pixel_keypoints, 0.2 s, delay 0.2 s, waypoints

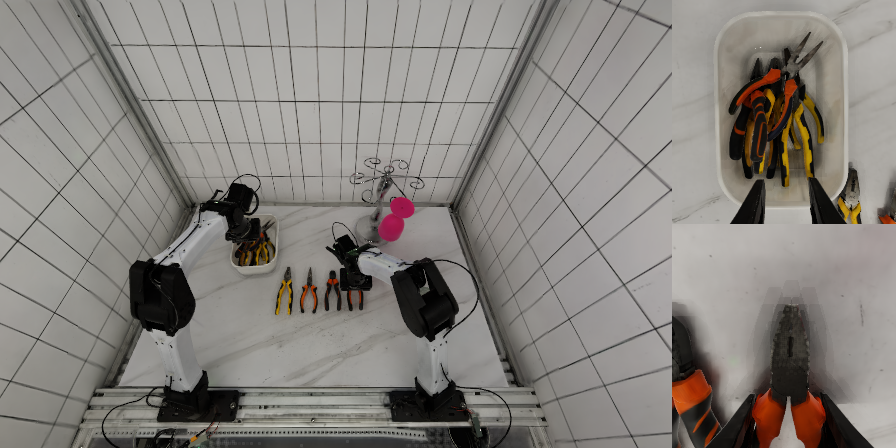R 64 213 975, 1 49 87, 100 -1 0, 47. L -286 40 941, -4 29 96, 100 -7 6, 29. Camera 899, 0 -65 -76

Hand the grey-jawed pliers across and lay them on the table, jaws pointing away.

R520573491507590492531590492 L404493558426516539410516549
